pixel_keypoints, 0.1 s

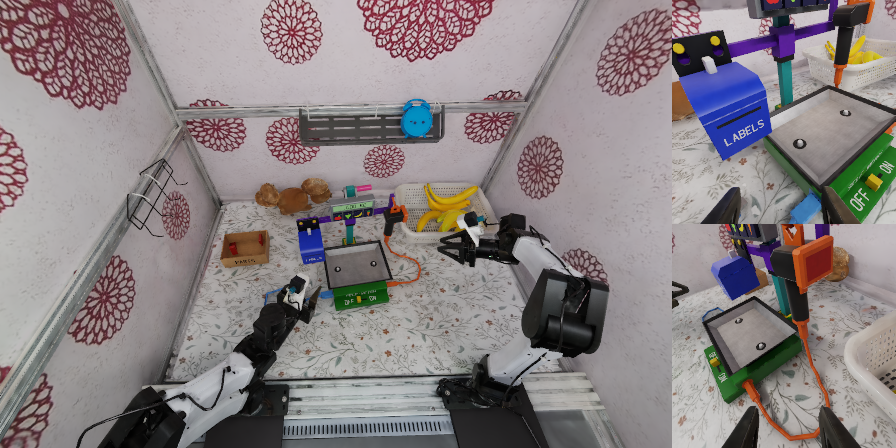R 327 63 838, -86 -6 51, 45 -56 70, 39. L -76 180 803, 45 -56 70, 88 39 -25, 53. Camera 881, -2 -64 -77

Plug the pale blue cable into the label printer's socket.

R652537500606542496609522504 L441640522481612514460587524
